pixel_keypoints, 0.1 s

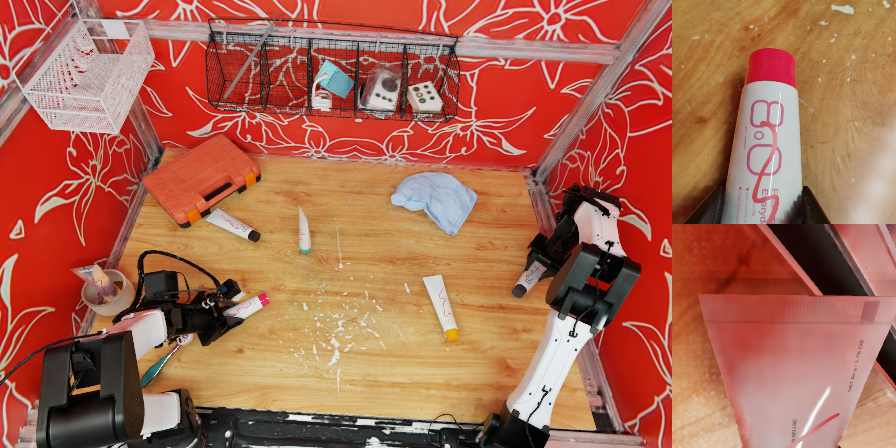R 497 123 986, -19 68 71, 72 58 -38, 34. L -233 208 903, 59 9 80, 52 72 -46, 40. Camera 883, 3 -56 -83

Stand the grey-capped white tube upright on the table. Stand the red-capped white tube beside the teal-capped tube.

R724526497692567492701577503 L354648490401648502397635484
